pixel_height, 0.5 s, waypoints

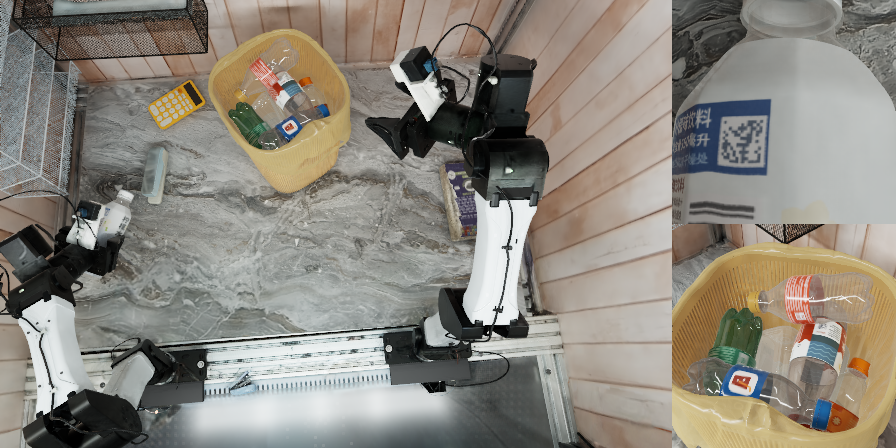R 79 605 354, -74 42 52, 58 3 81, 79. L -494 915 223, 7 76 65, 94 16 -29, 61. Camera 1075, 0 97 26, 100 0 0

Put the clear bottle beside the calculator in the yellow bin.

R388105469500500500501 L138165320526530512476
